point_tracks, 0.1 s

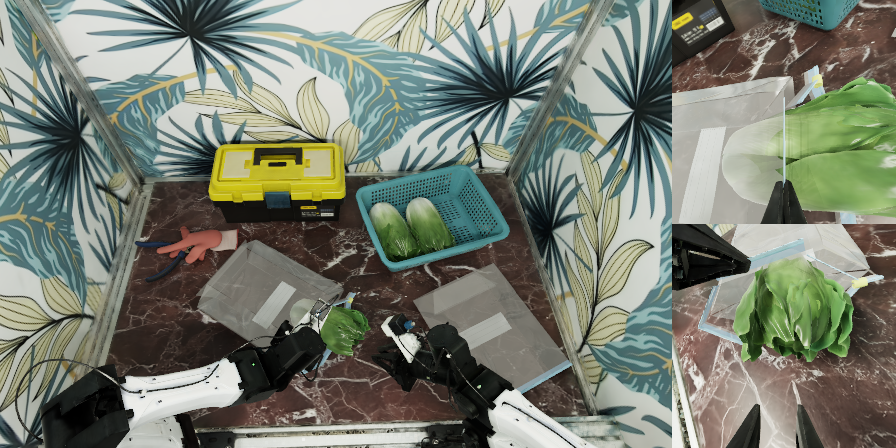R 95 285 900, -78 0 62, 55 -46 69, 24. L -54 228 914, 30 -24 92, 83 55 -12, 1. Camera 996, 1 -56 -83
0: (430.6, 367.0, 0.825)
1: (374.7, 362.0, 0.884)
2: (384.5, 348.1, 0.915)
10: (290.0, 356.2, 0.803)
11: (315.6, 329.9, 0.913)
12: (307.7, 324.3, 0.915)

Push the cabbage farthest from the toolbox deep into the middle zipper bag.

0: (430.8, 366.9, 0.825)
1: (375.0, 361.9, 0.885)
2: (384.6, 348.2, 0.915)
10: (290.7, 355.5, 0.800)
11: (315.9, 327.6, 0.909)
12: (308.4, 322.4, 0.912)
